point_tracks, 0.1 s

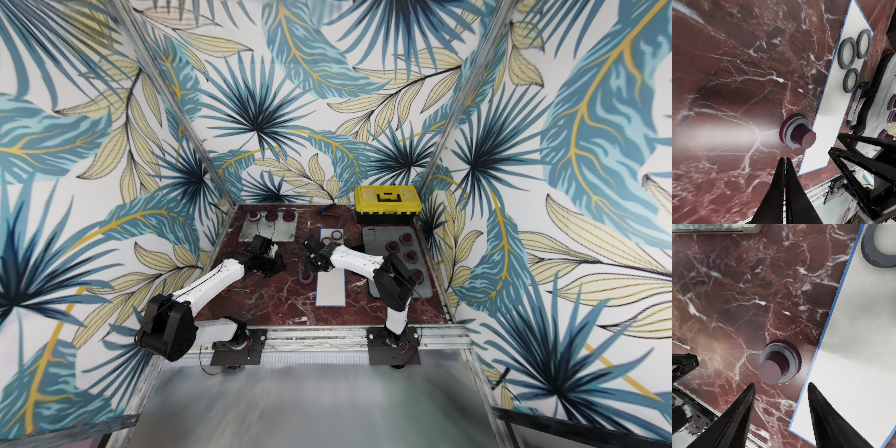R -111 197 860, -39 41 83, 91 2 42, 53. L -228 197 844, 43 33 84, 84 -49 -24, 0. Camera 888, 2 -62 -79
0: (320.0, 260.9, 0.761)
1: (303.8, 268.0, 0.845)
2: (319.1, 266.7, 0.875)
10: (265.1, 264.1, 0.743)
11: (286.8, 267.1, 0.842)
12: (283.3, 269.1, 0.846)

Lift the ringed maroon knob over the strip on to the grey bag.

0: (312.4, 264.4, 0.754)
1: (298.6, 269.7, 0.851)
2: (320.7, 266.2, 0.877)
10: (258.8, 256.9, 0.754)
11: (281.1, 261.7, 0.850)
12: (277.7, 263.5, 0.855)
